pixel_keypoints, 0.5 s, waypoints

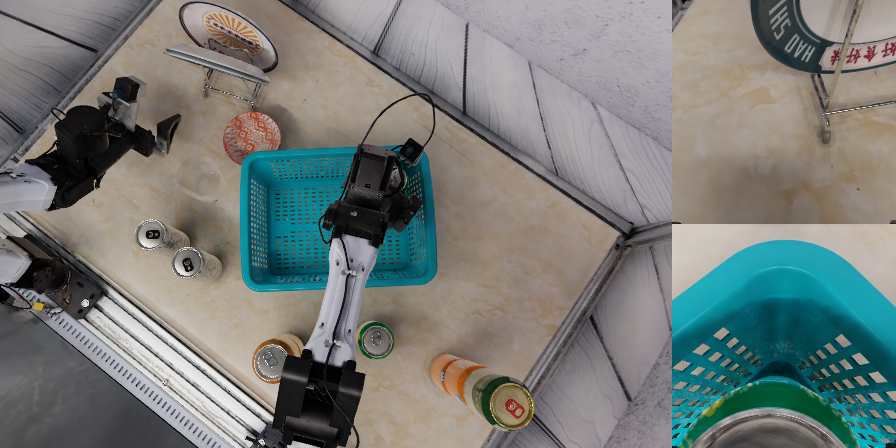R 103 -70 894, 37 -29 88, 78 62 -12, 84. L -358 -228 934, 41 -67 62, 87 50 -3, 88. Camera 960, 0 -18 -98

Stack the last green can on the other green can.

R535466501530417501577468502 L278379500344348500297308500
